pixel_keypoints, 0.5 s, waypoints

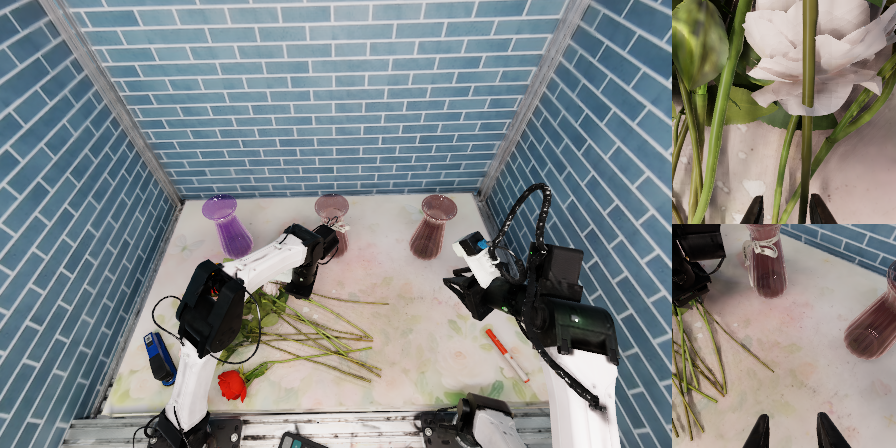R 242 112 618, -45 -11 89, 80 -48 35, 27. L -104 194 865, -17 61 77, 21 -74 64, 27. Camera 846, -2 -63 -78

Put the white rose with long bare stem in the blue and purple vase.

R674609500611589502624573498 L467569504466589503463607511
